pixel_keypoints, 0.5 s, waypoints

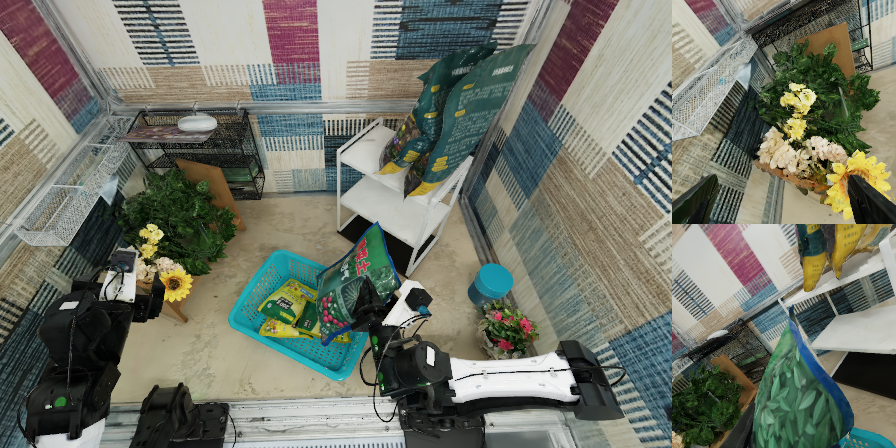R 75 119 623, -14 -82 56, 82 22 52, 34. L -414 103 617, -29 -53 79, 87 19 45, 94. Camera 893, -1 -62 -78

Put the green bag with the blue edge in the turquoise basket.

R548687530528595534534597509 L277648500326582500259572500
